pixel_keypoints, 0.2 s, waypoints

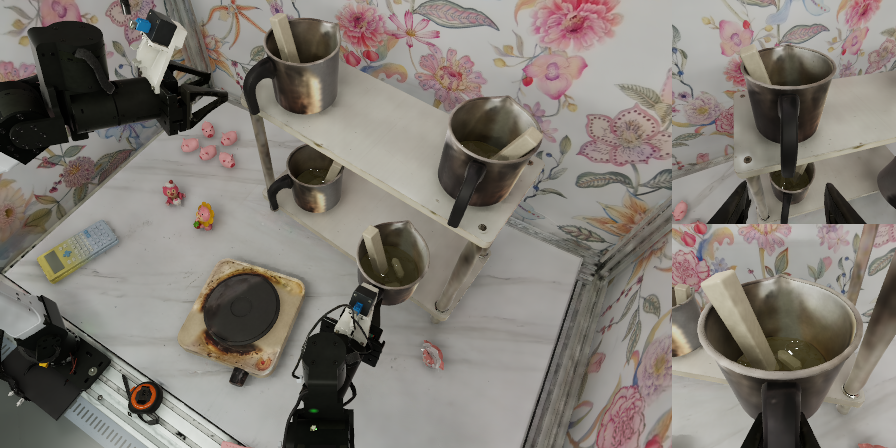R 60 130 725, 44 -61 67, 89 39 -23, 18. L -187 -204 652, 76 -32 56, 60 67 -44, 50. Camera 880, 0 -55 -84

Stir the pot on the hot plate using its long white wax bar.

R493733504519644510529651515 L276340496372343502353306499
